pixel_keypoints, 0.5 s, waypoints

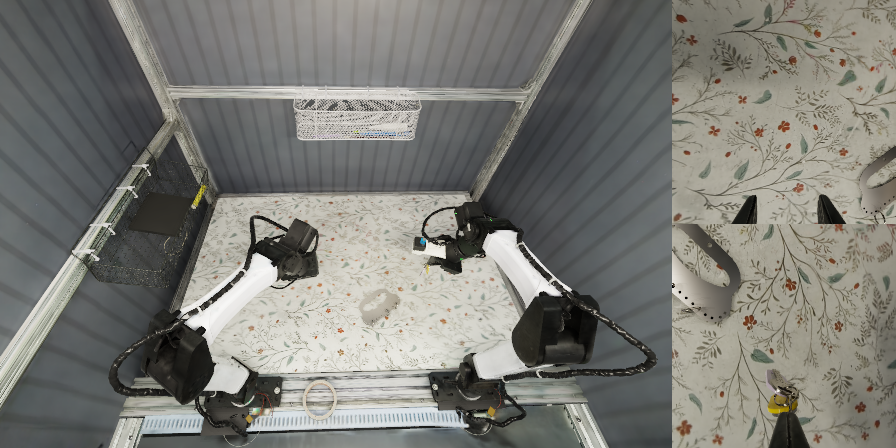R 291 118 839, -37 42 83, 17 -85 50, 0. L -87 136 818, 16 27 95, 97 -20 -11, 36. Camera 876, 1 -63 -78

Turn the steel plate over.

R610536515582568500581564495 L431573491455564499434567499
